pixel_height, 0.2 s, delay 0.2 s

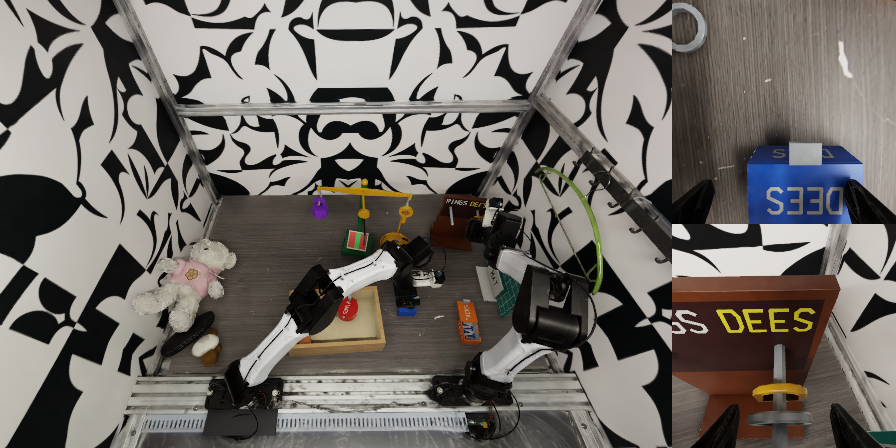R 485 753 599, 16 50 85, 98 0 -18, 60. L 235 850 396, 36 93 -1, -3 0 -100, 88. Camera 903, 0 78 62, 100 0 0

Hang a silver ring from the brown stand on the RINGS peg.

R479224151500500500473 L409293057500500500501
